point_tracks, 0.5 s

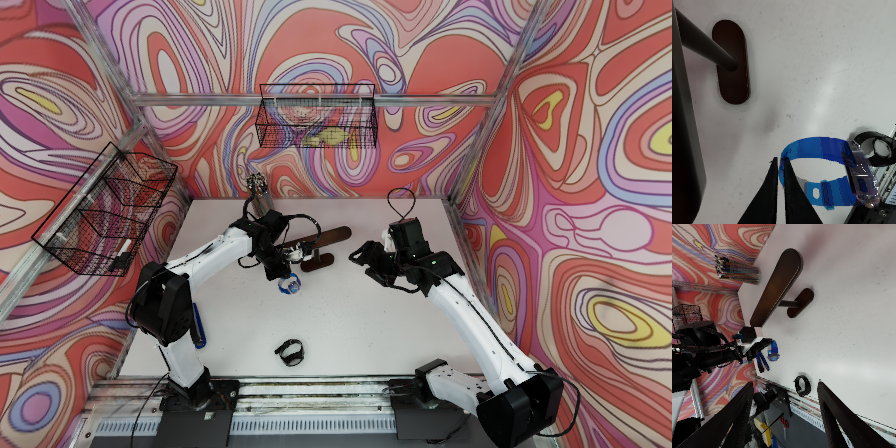R 66 107 751, -61 11 78, 65 64 41, 65. L -156 160 886, 28 59 75, 34 67 -66, 5. Camera 899, 0 -63 -78
0: (395.9, 264.0, 0.657)
1: (350.9, 254.7, 0.733)
2: (370.4, 273.1, 0.768)
10: (268.9, 255.4, 0.796)
11: (287.3, 278.0, 0.878)
12: (285.6, 271.8, 0.894)

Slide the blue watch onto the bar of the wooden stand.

0: (391.1, 269.1, 0.653)
1: (347.0, 258.5, 0.732)
2: (366.5, 277.1, 0.765)
10: (284.8, 247.1, 0.777)
11: (308.4, 271.9, 0.846)
12: (305.7, 268.3, 0.861)
